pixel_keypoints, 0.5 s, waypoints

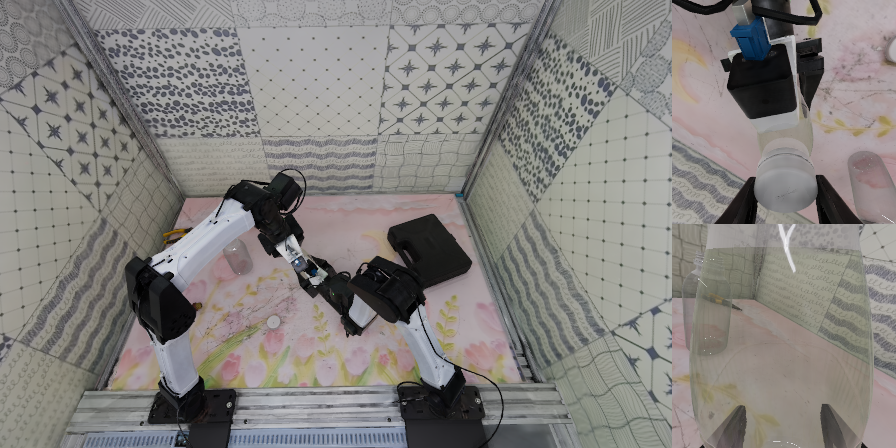R -98 125 926, -67 -55 51, 71 -68 20, 51. L -122 64 819, 19 47 86, -82 56 -12, 39. Camera 879, -1 -63 -77

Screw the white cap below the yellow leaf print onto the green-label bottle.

R494600503461573506476551504 L439505497443548495468523498
